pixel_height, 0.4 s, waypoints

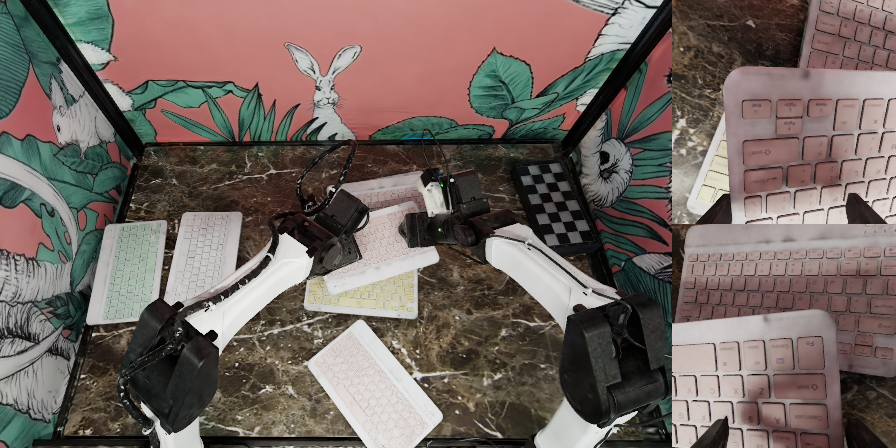R 158 763 401, -36 82 44, 93 28 25, 66. L -20 757 337, 8 93 35, 93 -20 31, 66. Camera 865, -1 88 48, 100 2 0

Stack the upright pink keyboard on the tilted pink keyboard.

R410215114503501511499 L357233122508513487499
